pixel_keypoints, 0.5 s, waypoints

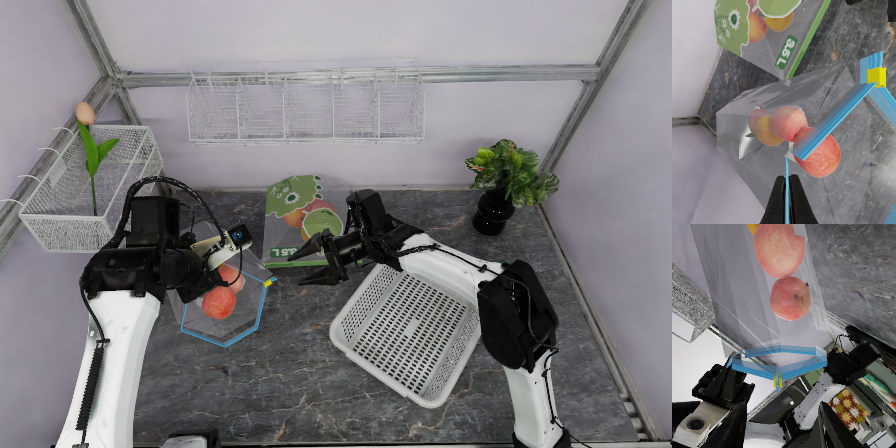R -75 92 789, -93 38 -1, 36 90 23, 53. L -232 80 718, 12 9 99, 50 86 -14, 1. Camera 872, 0 -64 -77

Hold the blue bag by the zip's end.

R517535499457547499470590498 L342566500377569500374559499
